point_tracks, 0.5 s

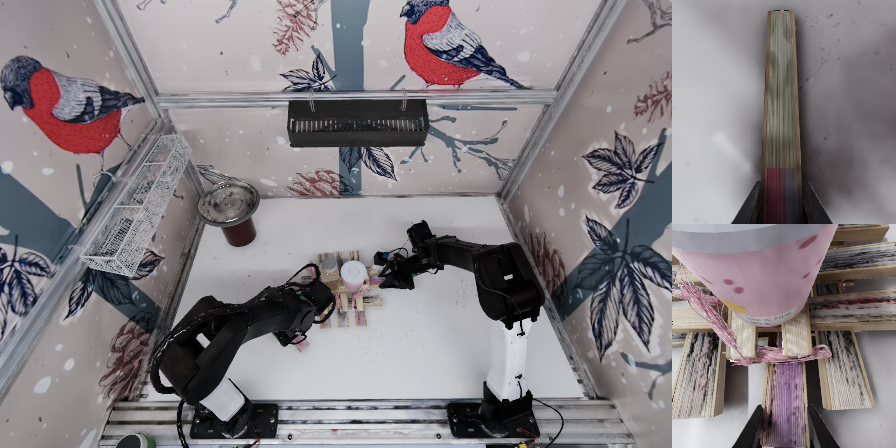R 145 178 980, -69 48 54, 0 -75 66, 31. L -142 291 897, -31 37 87, 71 -52 48, 27. Camera 895, -1 -63 -77
0: (414.7, 265.6, 0.915)
1: (383.5, 288.6, 0.963)
2: (381.8, 274.3, 0.997)
10: (294.6, 322.6, 0.792)
11: (292.6, 321.1, 0.908)
12: (279.5, 332.4, 0.886)

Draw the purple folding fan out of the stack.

0: (414.7, 265.6, 0.915)
1: (383.5, 288.3, 0.964)
2: (381.9, 274.6, 0.996)
10: (295.5, 322.2, 0.796)
11: (297.8, 317.0, 0.919)
12: (278.2, 334.4, 0.887)
